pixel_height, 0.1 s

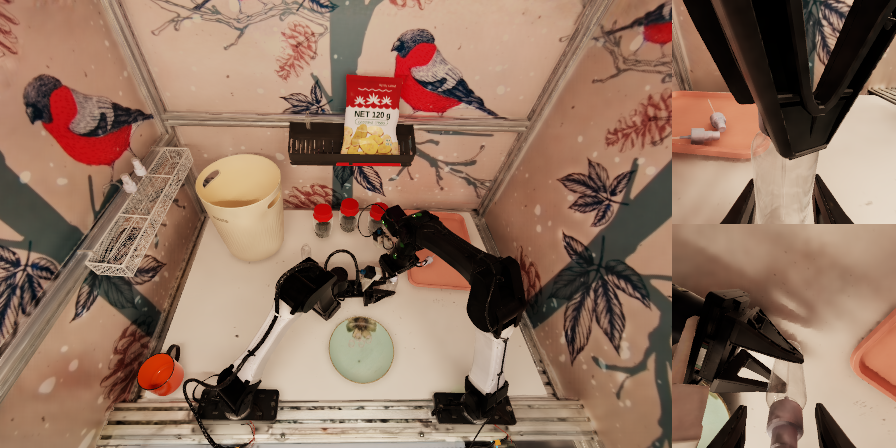R 196 792 494, -9 100 3, 85 6 52, 47. L 200 867 487, 100 -2 5, 5 1 -100, 35. Camera 916, 2 75 66, 100 -3 0

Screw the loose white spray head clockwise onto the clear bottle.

R395275124497499495499 L389288044498500502479
